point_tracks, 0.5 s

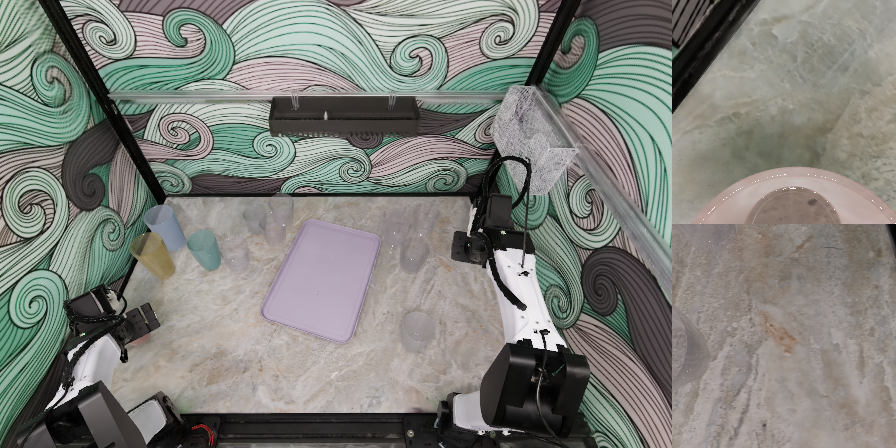R 321 63 831, 12 11 99, 98 15 -14, 37. L -517 257 847, -33 16 93, 82 -44 37, 96. Camera 877, -1 -65 -76
0: (481.6, 247.8, 0.713)
1: (455.1, 248.0, 0.835)
2: (479.0, 251.6, 0.827)
10: (116.0, 333.9, 0.736)
11: (152.6, 314.6, 0.869)
12: (104.2, 340.0, 0.826)

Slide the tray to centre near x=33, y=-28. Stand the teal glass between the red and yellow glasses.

0: (449.5, 249.8, 0.732)
1: (427.7, 254.7, 0.853)
2: (450.7, 259.1, 0.844)
10: (114.1, 312.2, 0.703)
11: (151.5, 295.2, 0.836)
12: (101.0, 322.4, 0.792)
